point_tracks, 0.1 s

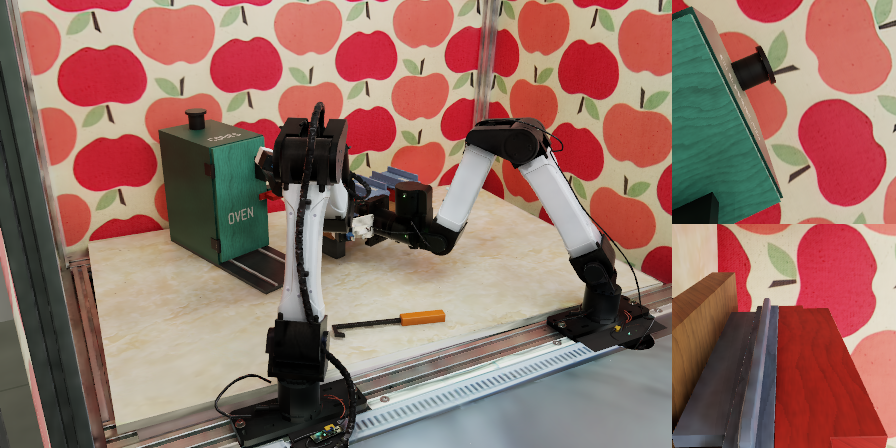R 31 -28 1394, -71 -25 66, -3 -92 -38, 30. L -121 -149 1264, -72 -47 50, 39 -88 -27, 92. Camera 632, 0 -92 -40
0: (390.9, 224.9, 1.314)
1: (350.0, 221.8, 1.403)
2: (349.4, 201.1, 1.384)
10: (318.3, 176.5, 1.204)
11: (286.6, 125.1, 1.249)
12: (266.3, 175.6, 1.279)

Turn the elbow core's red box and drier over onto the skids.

0: (391.6, 225.0, 1.314)
1: (350.8, 216.2, 1.399)
2: (351.1, 201.9, 1.385)
10: (318.2, 176.5, 1.204)
11: (286.6, 124.9, 1.249)
12: (266.2, 175.7, 1.279)
